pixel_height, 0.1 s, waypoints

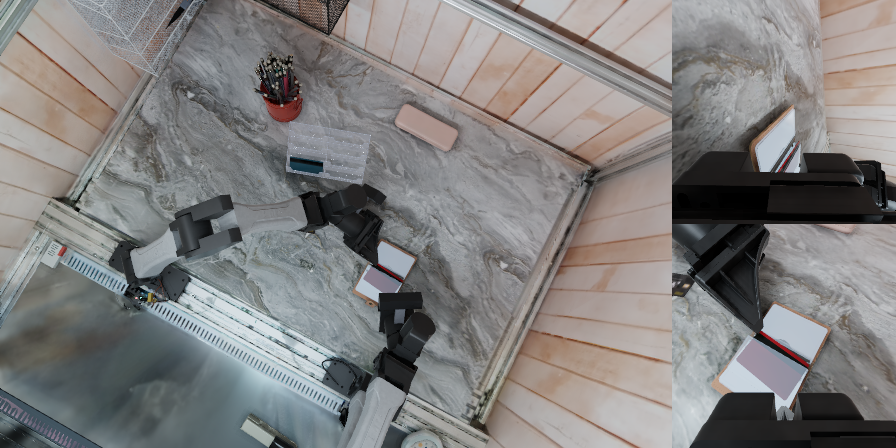R 137 1165 -50, -2 71 70, 100 1 3, 0. L 92 1154 60, 74 47 -47, 31 -87 -39, 14. Camera 1182, 0 99 13, 100 0 0

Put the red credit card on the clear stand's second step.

R391306017500501500500 L371261022499500502501
